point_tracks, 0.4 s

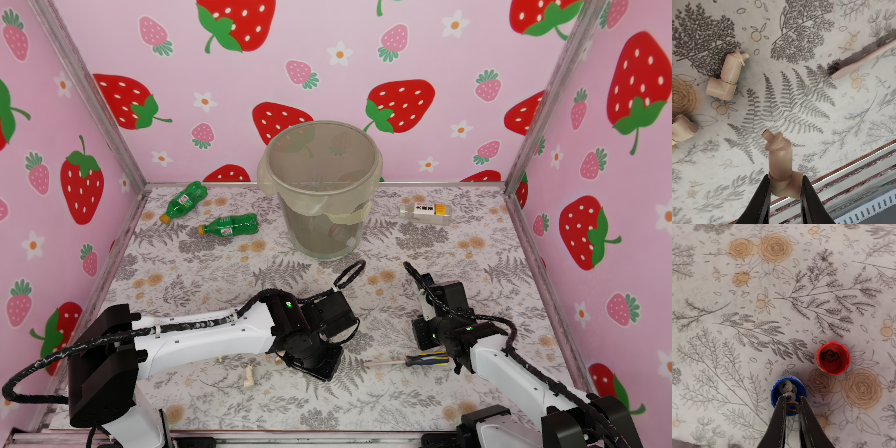R 202 229 891, -14 13 98, 96 -22 16, 12. L -25 292 788, 22 60 77, 88 21 -42, 22. Camera 875, -1 -64 -76
0: (446.0, 331.5, 0.773)
1: (417.9, 325.8, 0.888)
2: (430.8, 322.1, 0.894)
10: (307.2, 346.9, 0.696)
11: (333.0, 372.1, 0.779)
12: (314.9, 364.5, 0.796)

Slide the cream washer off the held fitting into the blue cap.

0: (445.9, 331.6, 0.773)
1: (417.9, 325.9, 0.888)
2: (430.0, 322.4, 0.893)
10: (307.2, 369.3, 0.731)
11: (317.7, 391.9, 0.819)
12: (303.0, 388.8, 0.824)
